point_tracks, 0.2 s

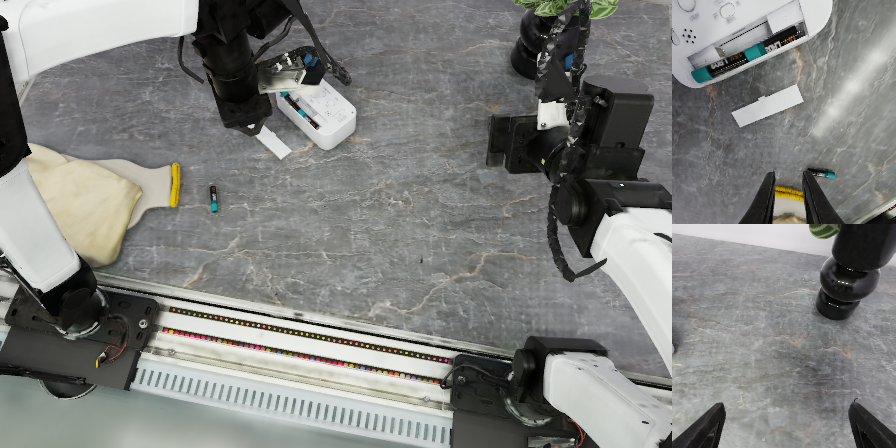R 253 -136 675, -5 -51 86, 100 -6 2, 91. L -124 -147 732, 2 36 93, 32 88 -35, 19. Camera 710, -1 -40 -92
0: (565.8, 158.2, 0.572)
1: (484.9, 124.5, 0.674)
2: (567.2, 119.6, 0.676)
10: (231.8, 68.0, 0.620)
11: (253.4, 133.1, 0.725)
12: (246.3, 111.4, 0.739)

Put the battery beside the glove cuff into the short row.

0: (565.8, 158.1, 0.572)
1: (484.9, 124.2, 0.673)
2: (567.2, 119.4, 0.676)
10: (210.0, 77.8, 0.610)
11: (250.9, 133.5, 0.717)
12: (234.2, 117.9, 0.729)
